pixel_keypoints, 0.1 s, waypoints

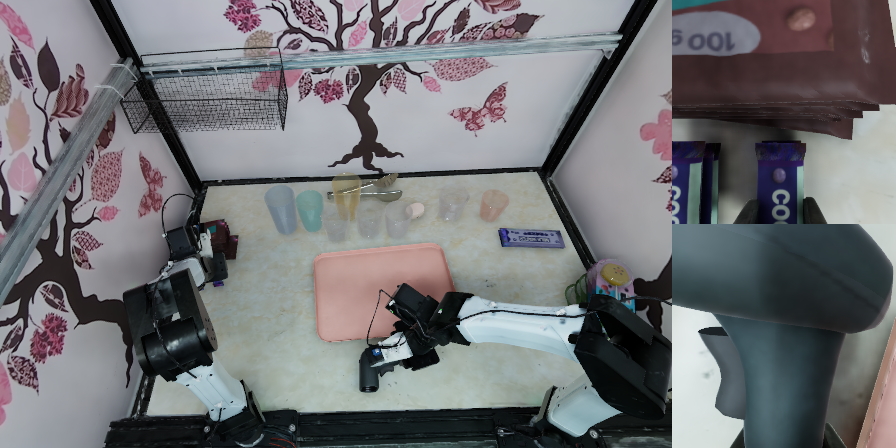R 147 297 832, -26 60 76, -32 -80 51, 34. L -329 119 986, -6 7 100, 98 -19 7, 23. Camera 886, -5 -61 -79

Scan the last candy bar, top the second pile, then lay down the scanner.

R587666500571721492557670508 L365569500390562501368569499
